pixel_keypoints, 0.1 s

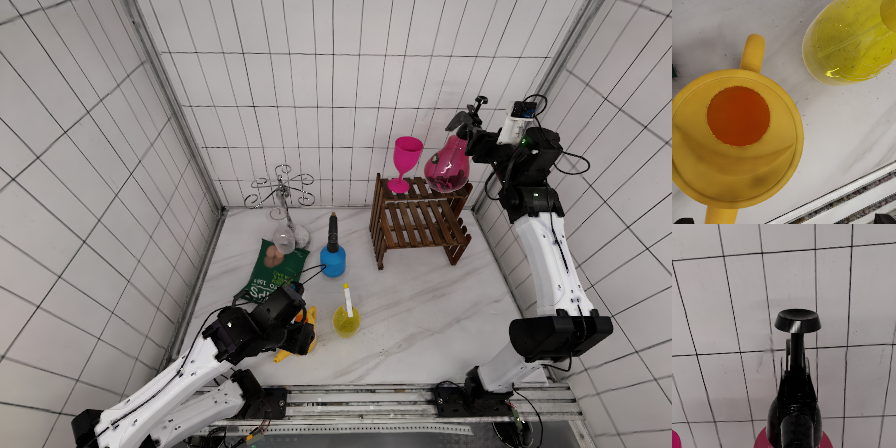R 378 -232 685, -1 -78 63, 100 5 7, 75. L -100 274 696, 28 34 90, 92 15 -35, 76. Camera 894, 2 -65 -76

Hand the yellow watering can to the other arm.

R669408500633360500667364500 L426683510459701508431675502
